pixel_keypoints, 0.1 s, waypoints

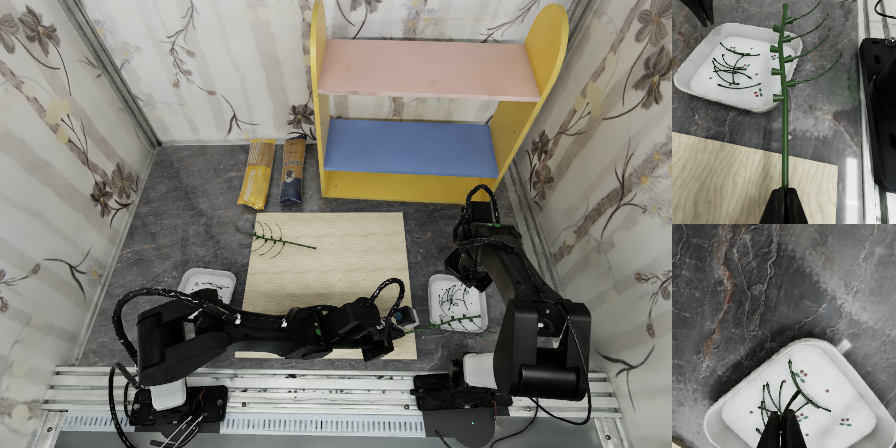R 310 130 893, 16 43 89, 69 60 -41, 3. L 138 244 831, 81 18 56, 18 83 -52, 4. Camera 894, -3 -54 -84

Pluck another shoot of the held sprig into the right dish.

R631574514621595510627602513 L520662500563670502560658498
